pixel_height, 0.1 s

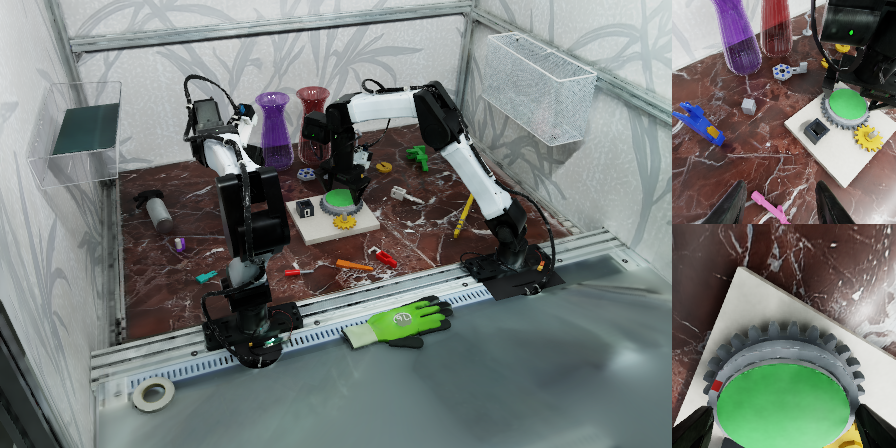R 15 809 1219, 1 100 1, 77 0 -63, 93. L -194 633 1089, 28 57 77, 94 0 -34, 47. Camera 861, 0 60 80, 100 0 0

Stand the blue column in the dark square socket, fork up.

R342190065501500501501 L243153237491507510499
